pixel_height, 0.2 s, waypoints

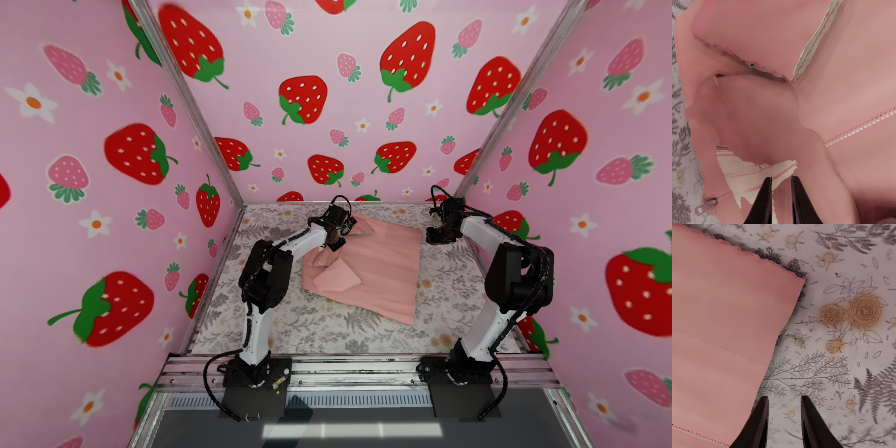R 399 710 495, -3 94 34, 100 1 6, 26. L -8 722 507, 12 88 47, 62 31 -73, 15. Camera 799, 0 77 64, 100 0 0

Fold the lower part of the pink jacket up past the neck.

R444239131511497500502 L343244088505490490506
